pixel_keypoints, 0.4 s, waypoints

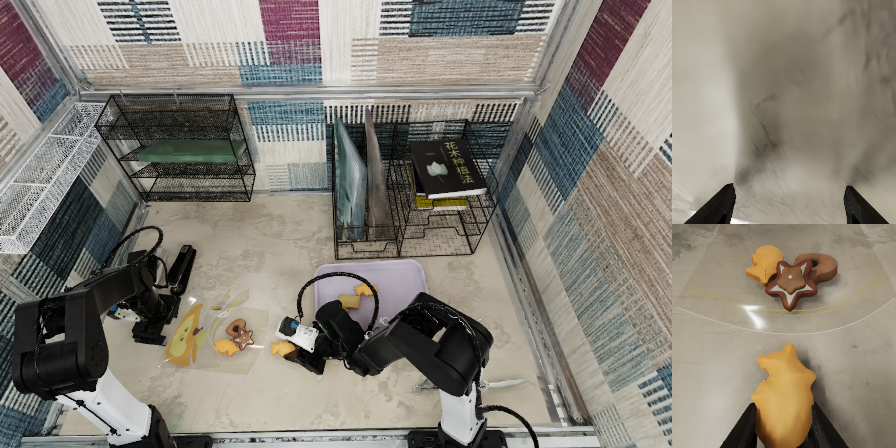R -107 303 895, -81 26 53, 20 -72 66, 33. L -426 264 941, -1 64 77, 11 -77 63, 70. Camera 909, -2 -63 -77

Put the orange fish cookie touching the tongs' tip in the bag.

R494673494451682504453670479 L314623500340630503324684497
